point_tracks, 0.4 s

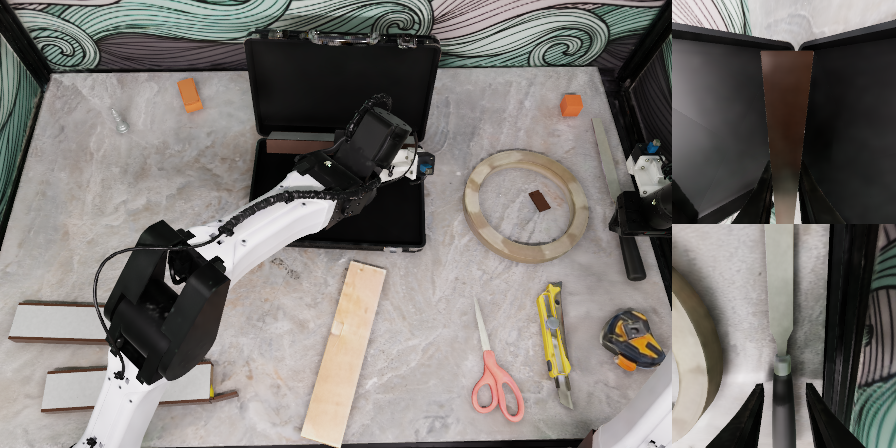R 492 2 916, 1 25 97, 100 1 -2, 41. L 34 -122 879, 5 -39 92, -2 92 40, 22. Camera 840, 0 -45 -89
0: (670.2, 205.0, 0.799)
1: (610.4, 224.9, 0.916)
2: (646.9, 225.2, 0.915)
10: (355.4, 171.5, 0.768)
11: (356.4, 161.2, 0.887)
12: (357.4, 135.9, 0.870)

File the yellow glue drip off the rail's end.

0: (669.2, 206.5, 0.800)
1: (609.6, 226.6, 0.917)
2: (646.6, 226.9, 0.916)
10: (354.1, 183.6, 0.811)
11: (354.3, 168.3, 0.926)
12: (354.8, 156.9, 0.918)
